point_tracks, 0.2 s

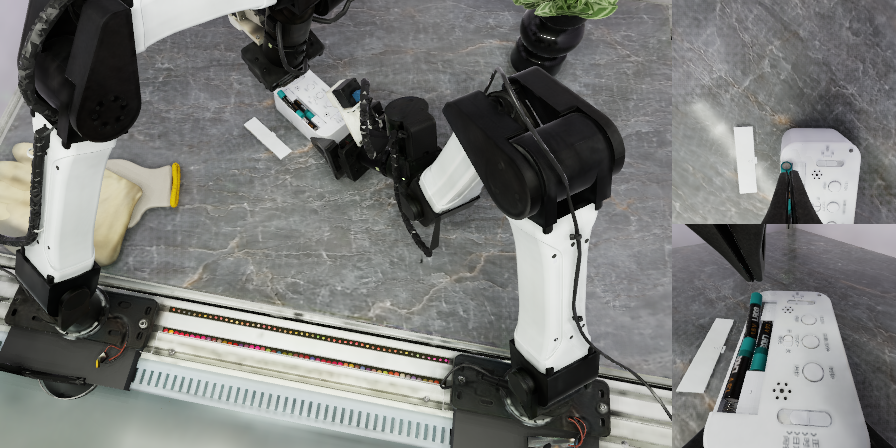R -4 -154 822, -66 -44 60, 70 -66 29, 75. L -89 -223 783, -19 19 96, 75 -61 27, 0. Camera 710, -1 -40 -92
0: (387.4, 155.3, 0.750)
1: (312.8, 146.7, 0.808)
2: (353.8, 111.1, 0.835)
10: (285.8, 36.5, 0.668)
11: (283.6, 75.8, 0.786)
12: (273.5, 82.7, 0.780)

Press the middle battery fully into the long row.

0: (387.2, 157.5, 0.751)
1: (322.8, 141.9, 0.818)
2: (346.0, 122.1, 0.834)
10: (278.1, 34.6, 0.672)
11: (278.0, 72.7, 0.791)
12: (268.0, 79.7, 0.786)
